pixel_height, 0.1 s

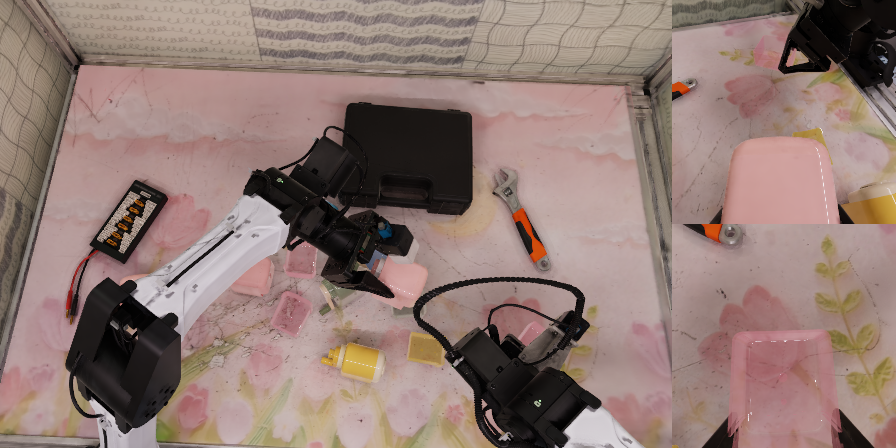R 285 824 94, 38 83 41, 74 -1 -67, 54. L 82 748 205, 76 54 -36, -40 -6 -92, 54. Camera 911, 0 94 35, 100 0 0

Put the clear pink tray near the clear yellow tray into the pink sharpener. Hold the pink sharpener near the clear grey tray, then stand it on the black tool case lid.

R516359094502480499459 L366290189502510489459
